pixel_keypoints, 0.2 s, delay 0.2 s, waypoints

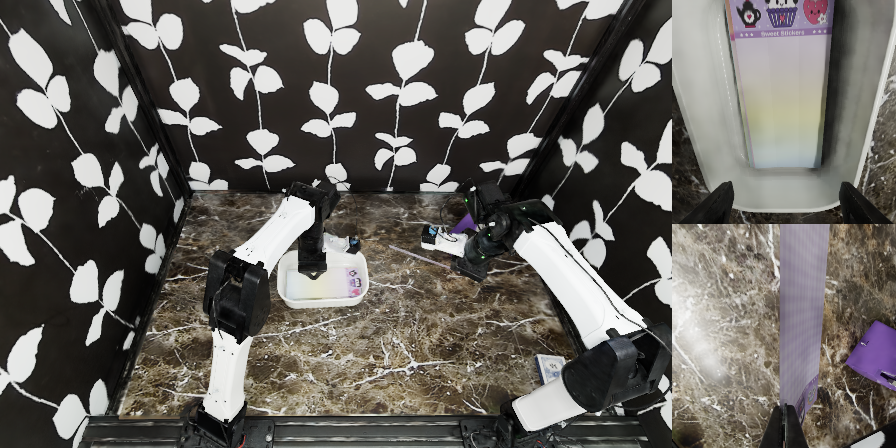R 275 99 792, -17 45 87, 40 -78 48, 2. L -58 102 891, -1 63 77, 4 77 -63, 71. Camera 878, 2 -64 -77

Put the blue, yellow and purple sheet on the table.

R655539488625574491627566487 L482529551483594539482548545
